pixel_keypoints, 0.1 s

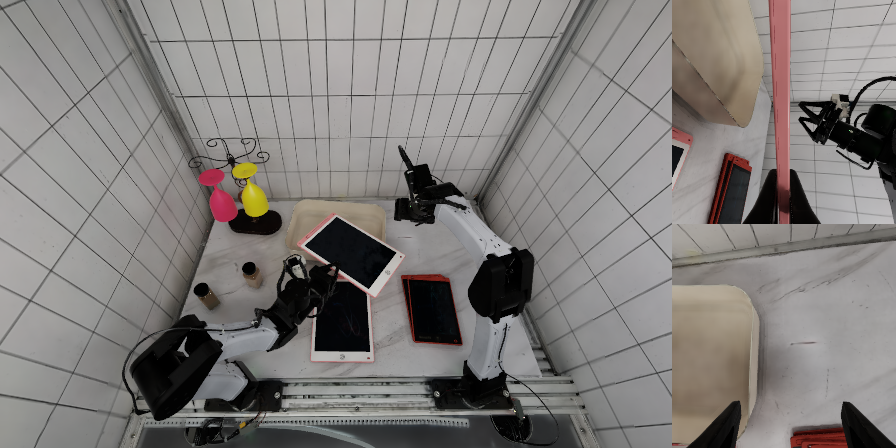R 242 -29 916, 2 15 99, 100 9 -3, 71. L 1 122 808, 57 -55 61, 11 -69 -72, 5. Camera 892, -1 -63 -77

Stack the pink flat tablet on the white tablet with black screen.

R583475500560485500586489500 L462615499497580494496585486
